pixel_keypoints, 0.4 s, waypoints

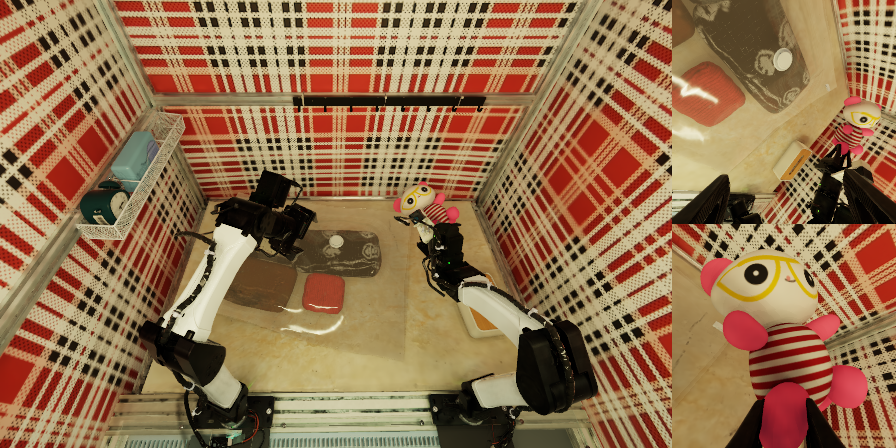R 299 11 890, 18 -50 85, 71 -53 -46, 27. L -76 29 758, 43 21 88, 45 -89 -1, 79. Camera 912, 1 -63 -78

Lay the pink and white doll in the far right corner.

R638500591621485585632480602 L443503500480489500461545500
